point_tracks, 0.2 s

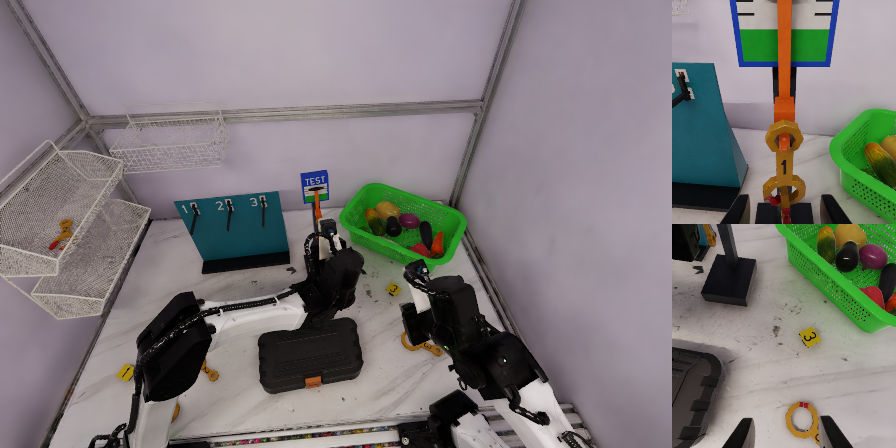R 160 170 664, -21 -8 97, 93 -31 17, 37. L -29 36 782, -22 -62 75, 97 -16 15, 37. Camera 822, -1 -70 -72
0: (442.8, 328.1, 0.547)
1: (400.0, 309.8, 0.659)
2: (424.0, 300.3, 0.669)
10: (334.8, 274.6, 0.692)
11: (335.4, 236.7, 0.787)
12: (312.8, 240.6, 0.778)

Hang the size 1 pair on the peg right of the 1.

0: (442.8, 328.1, 0.547)
1: (399.9, 309.9, 0.659)
2: (424.2, 300.3, 0.669)
10: (336.5, 269.4, 0.699)
11: (333.9, 232.8, 0.794)
12: (311.4, 237.8, 0.783)
